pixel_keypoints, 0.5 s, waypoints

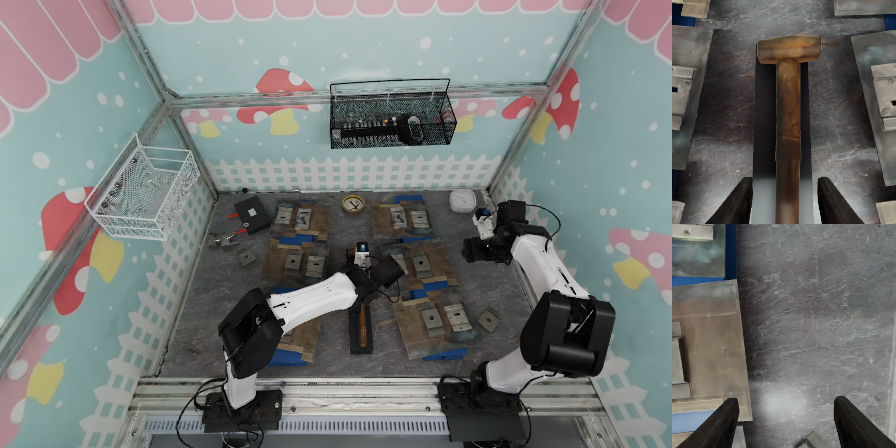R 423 86 887, 0 24 97, 100 -5 1, 67. L 72 168 867, 1 5 100, 100 0 -1, 47. Camera 906, -2 -61 -80

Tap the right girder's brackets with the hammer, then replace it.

R661532499625543500654540499 L528604520535593517515593517
